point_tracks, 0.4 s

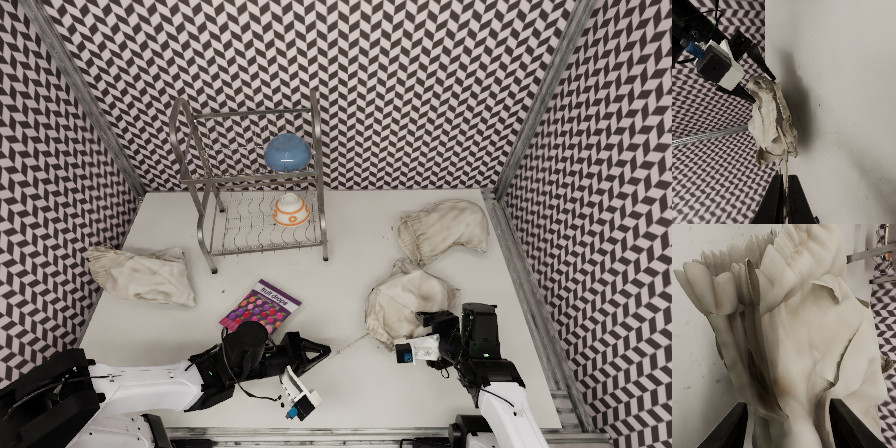R 195 237 846, -37 -6 93, -11 -99 -11, 60. L -25 265 781, 88 0 47, -34 68 65, 2. Camera 889, -1 -63 -78
0: (458.5, 349.1, 0.735)
1: (424.2, 346.1, 0.851)
2: (421.1, 312.3, 0.842)
10: (267.8, 361.8, 0.725)
11: (322.1, 354.2, 0.788)
12: (325.5, 349.4, 0.774)

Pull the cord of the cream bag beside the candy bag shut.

0: (463.8, 347.7, 0.735)
1: (434.8, 341.1, 0.856)
2: (432.2, 310.5, 0.847)
10: (258.8, 369.3, 0.728)
11: (311.8, 363.0, 0.797)
12: (315.3, 358.6, 0.785)
